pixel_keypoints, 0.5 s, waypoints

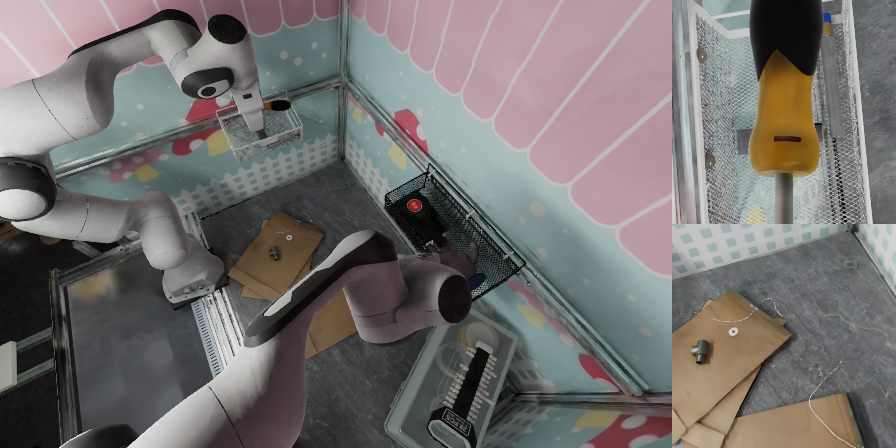R 94 101 694, -28 -2 96, 95 -17 27, 65. L -254 -342 850, -15 14 98, 35 93 -8, 6. Camera 1087, 0 -51 -86

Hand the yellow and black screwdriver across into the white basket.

R564579501521570499557557502 L417324631419354613417347611
